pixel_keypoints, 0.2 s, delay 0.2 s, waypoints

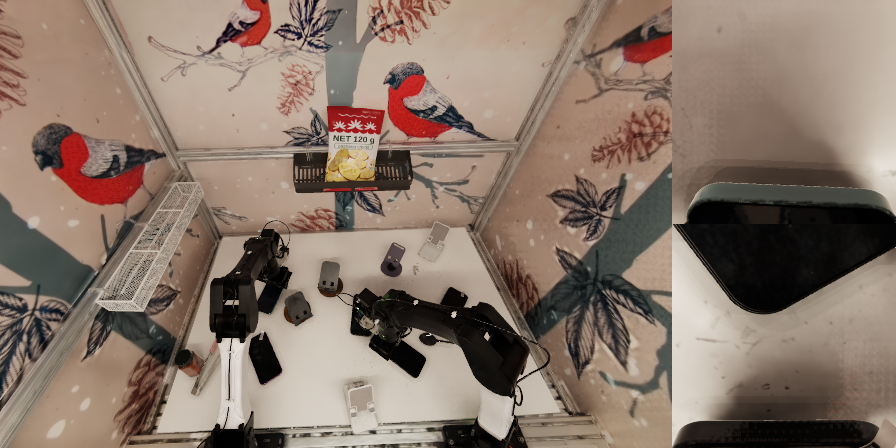R 167 378 836, 15 69 71, 62 -63 47, 72. L -224 224 1004, 2 64 77, 95 22 -21, 71. Camera 893, -1 -69 -72

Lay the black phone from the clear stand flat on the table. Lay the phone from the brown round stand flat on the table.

R553660506547703497559673496 L434564499450593500432584497
